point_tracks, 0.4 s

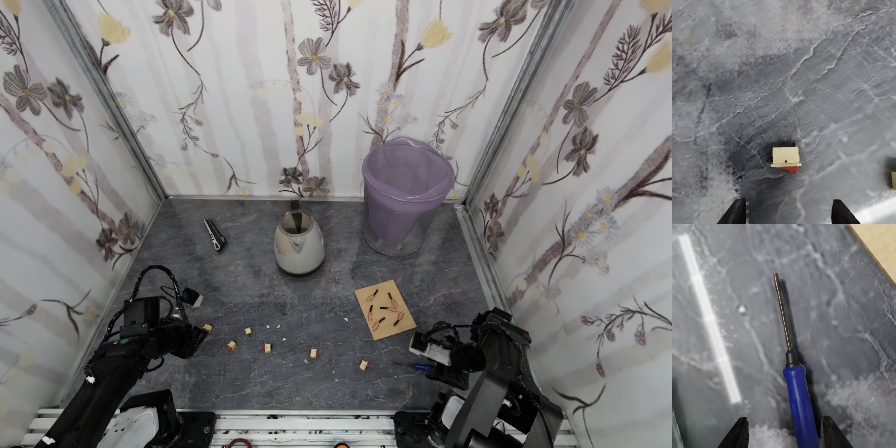R 237 355 779, -44 51 73, 32 -68 66, 40. L -363 278 817, 18 15 97, 94 27 -22, 44. Camera 864, 2 -65 -76
0: (468.8, 358.3, 0.691)
1: (430.7, 380.4, 0.759)
2: (433.6, 356.6, 0.799)
10: (162.0, 341.4, 0.700)
11: (205.8, 335.9, 0.810)
12: (184.9, 327.4, 0.823)

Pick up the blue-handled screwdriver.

0: (461.8, 358.6, 0.713)
1: (425.9, 378.1, 0.786)
2: (429.3, 354.8, 0.824)
10: (162.1, 341.2, 0.700)
11: (205.7, 335.9, 0.810)
12: (185.0, 327.4, 0.823)
